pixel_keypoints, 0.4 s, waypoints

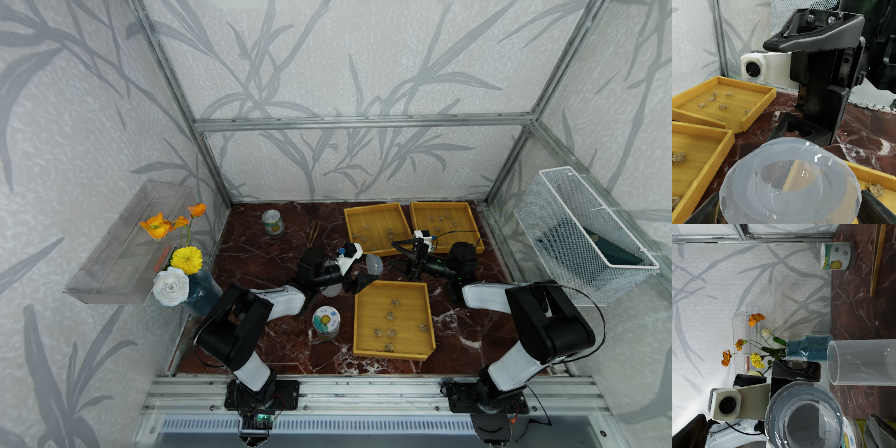R 173 91 822, -93 -25 26, 4 65 76, 93. L 98 128 817, 95 -15 25, 29 68 -68, 73. Camera 888, -3 -64 -76

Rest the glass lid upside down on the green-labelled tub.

R598563500 L496574496541579485531544474
